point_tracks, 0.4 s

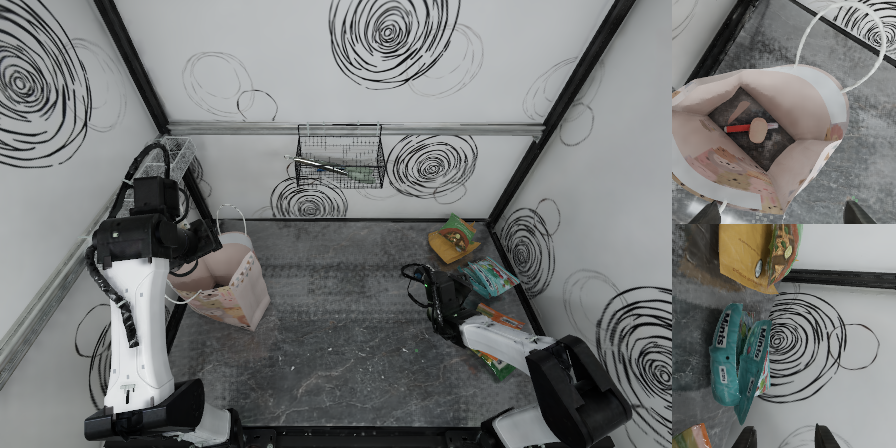R 365 164 854, 61 -32 73, 20 -82 -53, 31. L -300 53 647, -9 15 98, 88 -45 15, 68. Camera 892, 1 -67 -74
0: (447.9, 301.6, 0.767)
1: (458.0, 286.7, 0.867)
2: (465.5, 274.0, 0.840)
10: (175.4, 243.4, 0.529)
11: (218.3, 238.9, 0.654)
12: (180.5, 257.5, 0.640)

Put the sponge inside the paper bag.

0: (447.9, 301.6, 0.767)
1: (458.0, 286.7, 0.867)
2: (465.4, 274.1, 0.840)
10: (175.0, 244.1, 0.525)
11: (218.4, 239.9, 0.650)
12: (180.1, 258.5, 0.636)
